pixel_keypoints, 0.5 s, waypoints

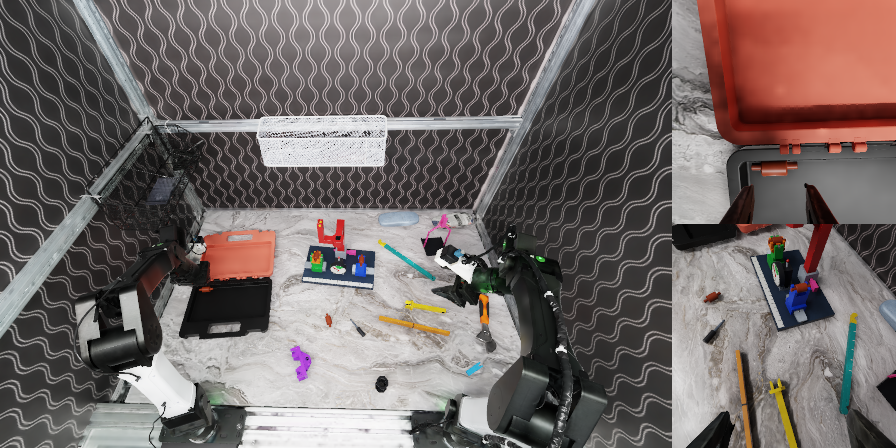R 268 139 728, -62 11 77, 46 -75 48, 74. L -427 175 911, -2 40 92, 100 -2 3, 35. Camera 870, -3 -66 -75

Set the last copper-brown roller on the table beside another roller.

R653583502599607497610558504 L349574513374591506359592508
